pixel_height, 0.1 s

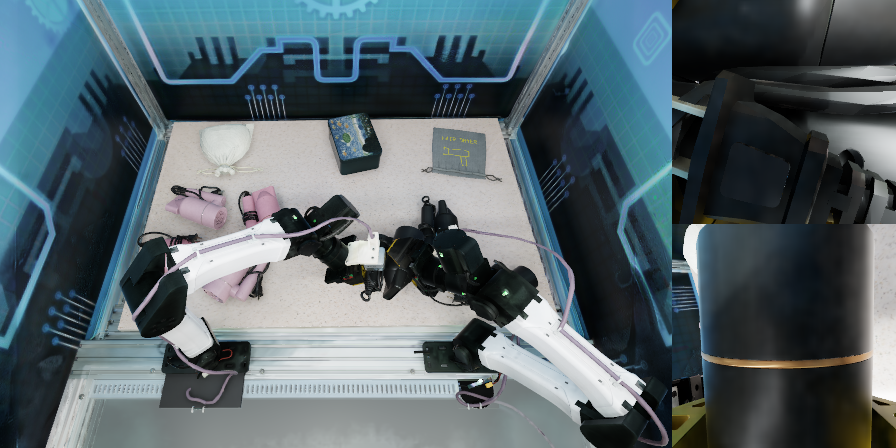R 136 756 339, -57 64 52, 57 76 -32, 65. L 59 793 319, 62 76 -18, -14 -11 -98, 0. Camera 943, 0 87 50, 100 0 0

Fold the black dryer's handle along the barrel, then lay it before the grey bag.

R400264182497499498460 L369276156500500497500
